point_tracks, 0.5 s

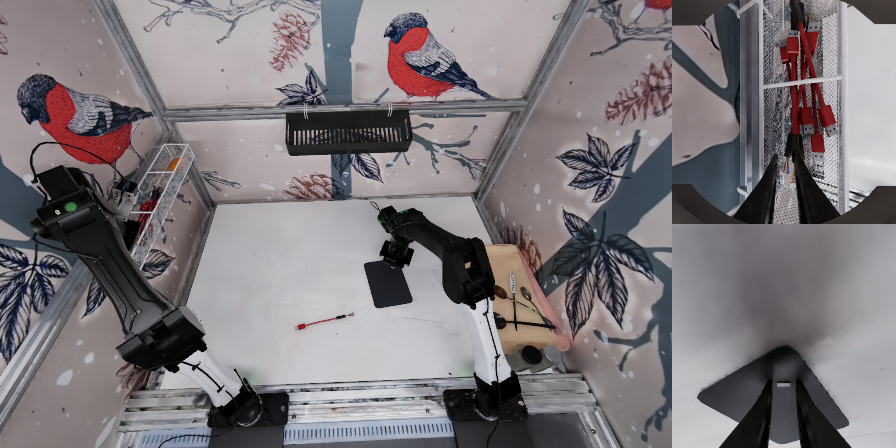R 202 148 1006, 1 66 75, 91 30 -28, 25. L -504 32 663, -41 21 89, 90 27 35, 19. Camera 891, -1 -64 -77
0: (398.6, 245.7, 0.916)
1: (387.1, 263.9, 1.013)
2: (399.5, 268.3, 1.000)
10: (102.7, 227.5, 0.556)
11: (128.8, 239.7, 0.670)
12: (109.4, 235.4, 0.656)

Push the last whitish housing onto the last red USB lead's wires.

0: (398.4, 246.0, 0.917)
1: (386.9, 264.4, 1.013)
2: (399.0, 268.7, 1.001)
10: (102.6, 227.5, 0.556)
11: (128.9, 239.7, 0.669)
12: (109.0, 235.3, 0.656)
